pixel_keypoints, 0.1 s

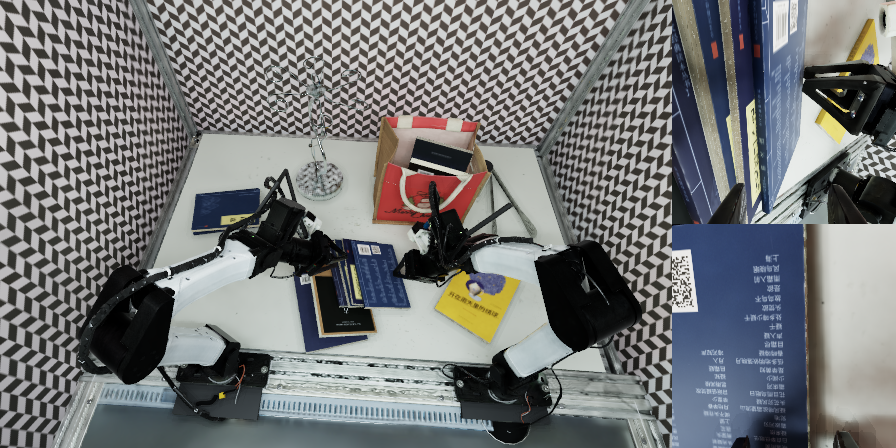R 170 125 926, -55 33 77, 84 21 51, 35. L 3 82 844, 76 22 61, 61 -53 -58, 35. Camera 867, 0 -55 -83

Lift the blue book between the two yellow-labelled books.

R602556500560571504574574500 L465554535515560527499578530
